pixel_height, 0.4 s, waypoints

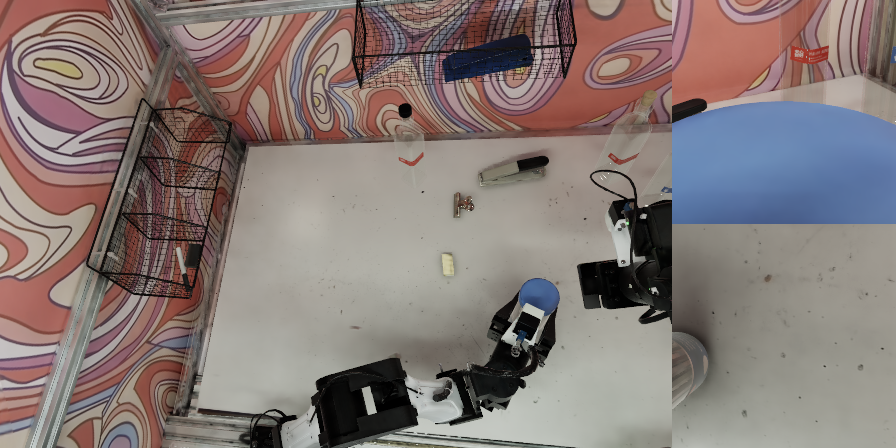R 275 791 263, -2 93 38, 100 0 6, 93. L 174 910 267, 53 0 85, 85 1 -53, 60. Camera 1064, -19 88 45, 98 21 0

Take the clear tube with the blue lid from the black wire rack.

R616279273500500499500 L535305153500499501514
